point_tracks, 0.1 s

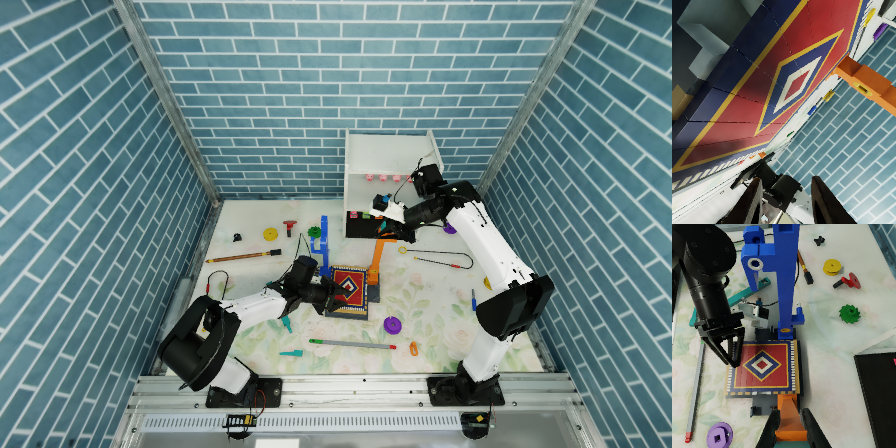R 123 26 767, -71 38 59, 10 -78 62, 16. L 30 226 850, 84 24 49, 34 -93 -14, 36. Camera 892, 0 -63 -78
0: (418.7, 216.0, 0.696)
1: (380.3, 238.6, 0.756)
2: (380.3, 228.3, 0.778)
10: (311.4, 293.2, 0.791)
11: (348.9, 289.5, 0.846)
12: (342.6, 305.6, 0.854)

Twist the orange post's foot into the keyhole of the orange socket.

0: (418.6, 216.7, 0.695)
1: (380.1, 235.9, 0.761)
2: (380.4, 230.3, 0.774)
10: (311.4, 293.1, 0.791)
11: (349.0, 289.4, 0.846)
12: (342.6, 305.6, 0.854)
